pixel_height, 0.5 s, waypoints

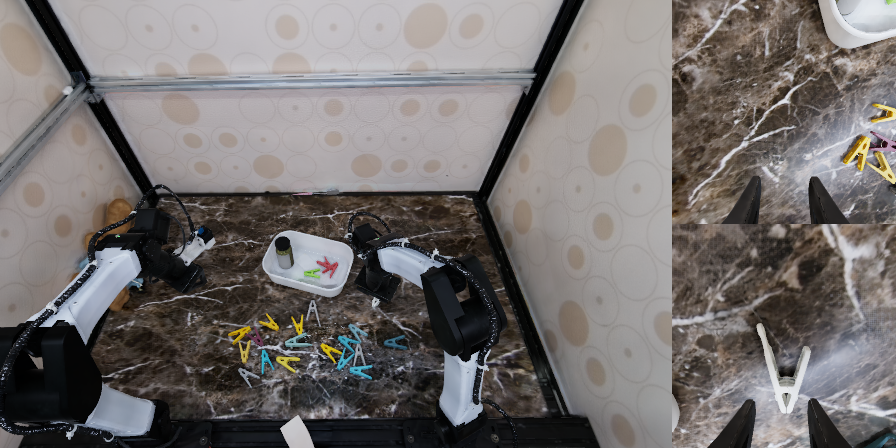R 105 843 460, 6 99 12, 87 1 -50, 39. L -345 739 448, 20 93 31, 83 1 -55, 33. Camera 883, 0 77 64, 100 0 0

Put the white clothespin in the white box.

R376299015498500499501 L197278144500500500501
